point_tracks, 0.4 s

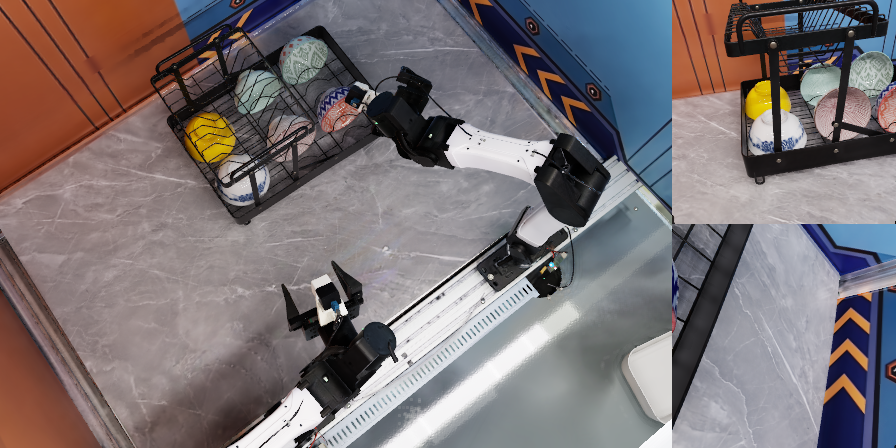R 120 -265 1393, -10 -65 75, 38 -72 -57, 93. L -45 98 1215, -45 -80 39, 89 -41 19, 93. Camera 1426, 0 -28 -96
0: (405.9, 124.3, 1.303)
1: (383.6, 114.7, 1.425)
2: (408.0, 68.0, 1.361)
10: (341.3, 339.4, 1.167)
11: (339.1, 266.6, 1.226)
12: (281.1, 293.7, 1.204)

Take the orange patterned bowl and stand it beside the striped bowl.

done
